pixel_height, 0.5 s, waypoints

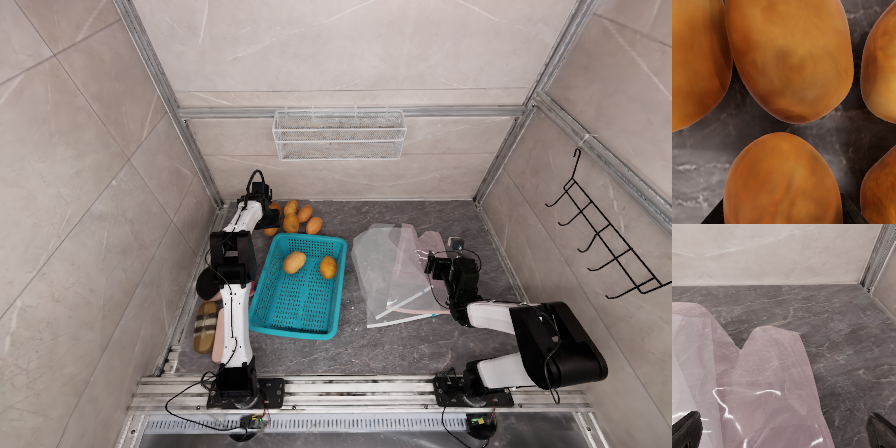R 357 757 504, 13 32 94, 99 -5 -12, 92. L -268 834 707, -2 91 41, 99 -3 11, 53. Camera 879, 0 76 65, 100 1 0

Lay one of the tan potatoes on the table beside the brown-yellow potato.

R445255122 L270226038497499501495
